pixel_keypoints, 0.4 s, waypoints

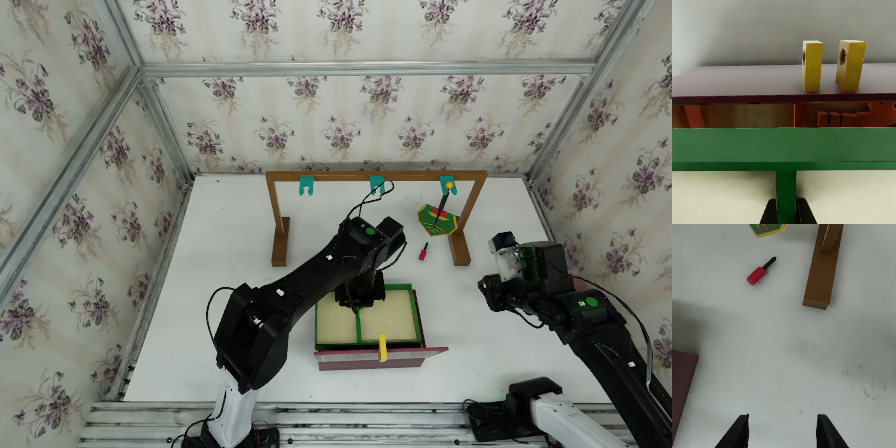R 337 130 798, -13 -1 99, 98 -16 12, 38. L 47 180 819, 0 63 78, 100 -2 1, 8. Camera 891, 0 -61 -79

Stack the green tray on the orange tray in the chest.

R689605500642591500665585499 L526578504527618505519619505
